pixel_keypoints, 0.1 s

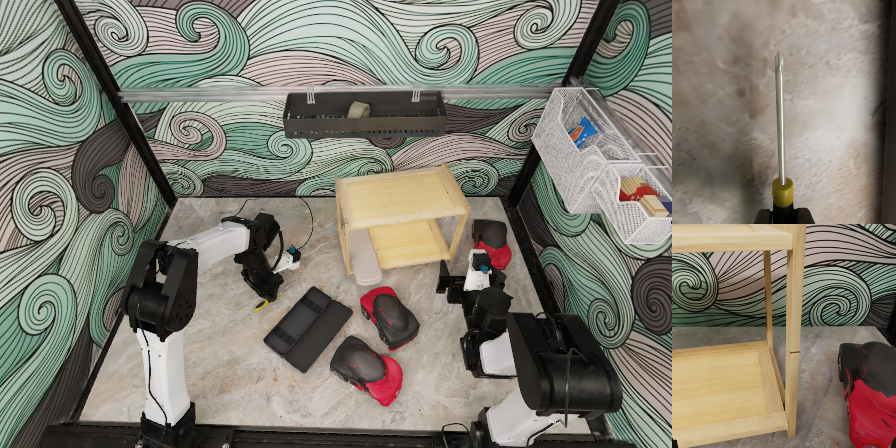R 309 99 856, 6 -68 73, 100 0 -7, 95. L -172 189 942, 15 72 67, 67 42 -61, 12. Camera 859, -4 -66 -75

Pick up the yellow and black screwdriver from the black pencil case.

R639625500 L422565509438611513433605505
